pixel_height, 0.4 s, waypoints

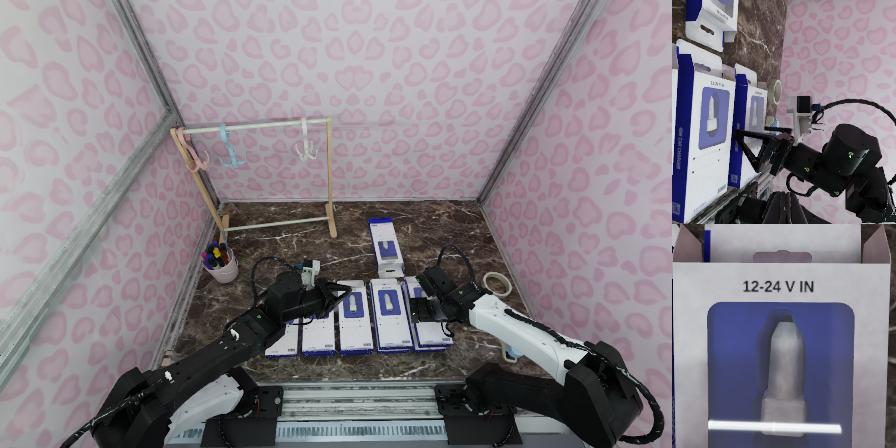R 276 806 334, 1 95 32, 100 -2 2, 89. L 26 670 335, 86 28 42, 26 -96 10, 0. Camera 876, 0 77 64, 100 0 0

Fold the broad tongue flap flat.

R426313056501499500499
